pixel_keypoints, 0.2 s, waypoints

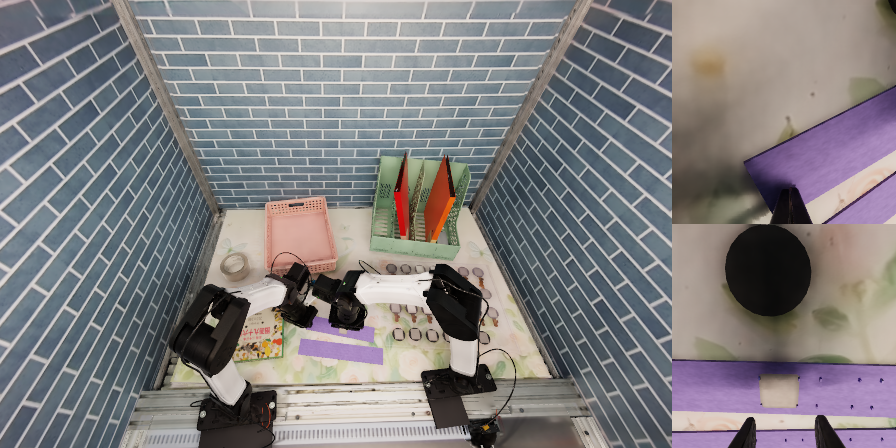R 30 320 856, -3 67 74, 99 14 -8, 35. L -87 324 883, 34 67 66, 82 13 -55, 0. Camera 891, 1 -66 -75

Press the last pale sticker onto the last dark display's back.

R508629510496650511516655510 L457624504475651504470648504
